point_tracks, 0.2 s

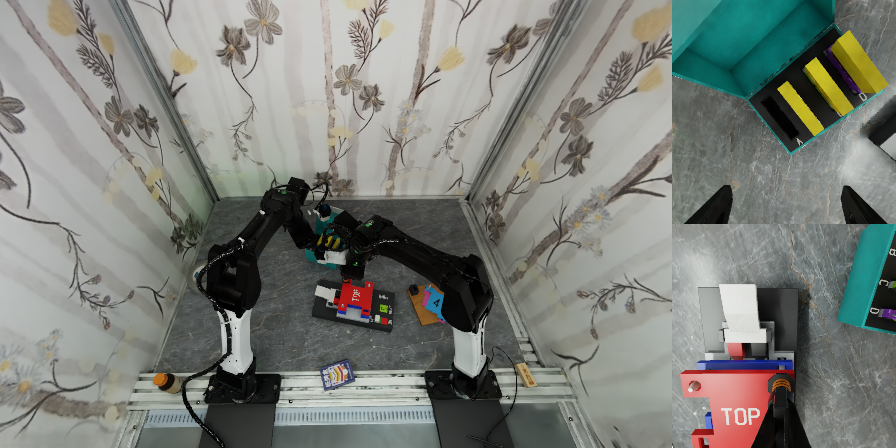R 34 154 855, -22 58 79, 19 -77 61, 8. L -107 42 937, 17 44 88, 49 74 -46, 78. Camera 908, 0 -63 -78
0: (358.1, 254.6, 0.761)
1: (346.3, 277.2, 0.846)
2: (347.7, 269.5, 0.863)
10: (294.0, 220.5, 0.831)
11: (311.2, 247.4, 0.915)
12: (298.7, 225.6, 0.960)

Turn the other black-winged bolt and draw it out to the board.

0: (358.6, 252.5, 0.749)
1: (347.0, 274.4, 0.838)
2: (348.0, 268.7, 0.850)
10: (294.0, 220.6, 0.831)
11: (311.2, 247.5, 0.915)
12: (298.7, 225.7, 0.960)
